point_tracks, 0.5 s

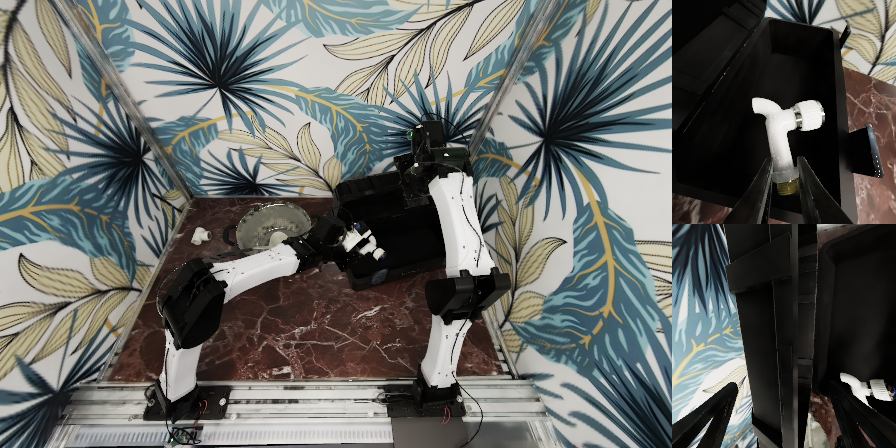R 198 -116 711, -2 0 100, 22 98 0, 92. L 71 94 775, 70 14 70, 48 64 -60, 26. Camera 796, 1 -62 -78
0: (418.9, 175.8, 0.591)
1: (400.0, 165.1, 0.711)
2: (408.5, 203.0, 0.711)
10: (331.4, 251.6, 0.691)
11: (362.4, 259.1, 0.761)
12: (354.7, 248.7, 0.789)

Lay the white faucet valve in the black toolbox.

0: (418.9, 175.9, 0.591)
1: (399.9, 165.1, 0.711)
2: (408.4, 203.1, 0.711)
10: (367.1, 245.9, 0.748)
11: (389.6, 244.3, 0.831)
12: (385.6, 240.3, 0.841)
